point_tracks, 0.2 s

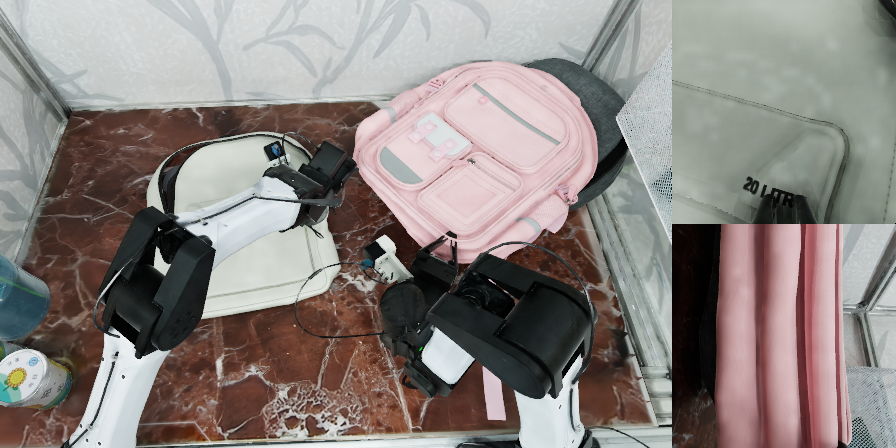R 185 36 764, 50 -74 45, -2 -53 -85, 41. L -87 -40 894, -26 -7 96, 88 -42 20, 9. Camera 789, -2 -48 -87
0: (417.3, 305.1, 0.710)
1: (444.7, 254.5, 0.790)
2: (451.5, 236.4, 0.738)
10: (302.4, 205.3, 0.778)
11: (297.5, 200.3, 0.897)
12: (284.0, 206.5, 0.891)

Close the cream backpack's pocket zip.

0: (417.4, 305.4, 0.710)
1: (442.7, 260.2, 0.807)
2: (454.1, 230.3, 0.721)
10: (302.1, 227.9, 0.758)
11: (297.9, 221.8, 0.877)
12: (285.9, 226.5, 0.872)
